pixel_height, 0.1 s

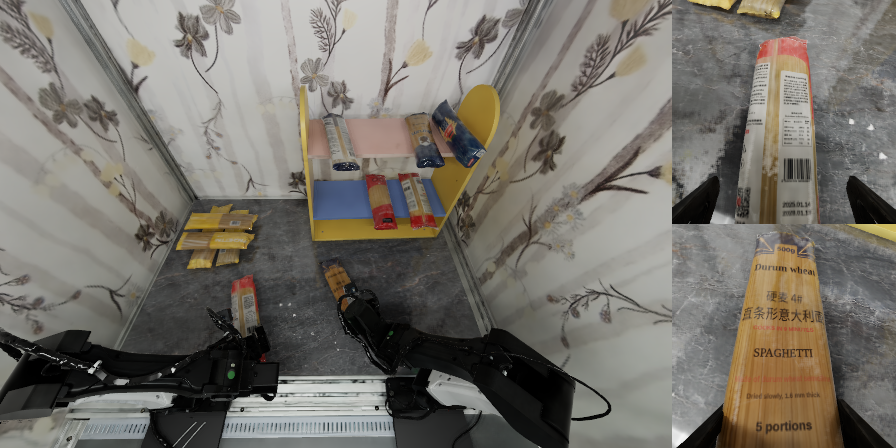R 62 761 280, -26 70 67, 90 -8 42, 70. L -252 718 190, -20 68 71, 94 -8 34, 94. Camera 800, 1 77 64, 100 -1 0

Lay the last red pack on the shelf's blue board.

R354299098508508505460 L243334082500501501501
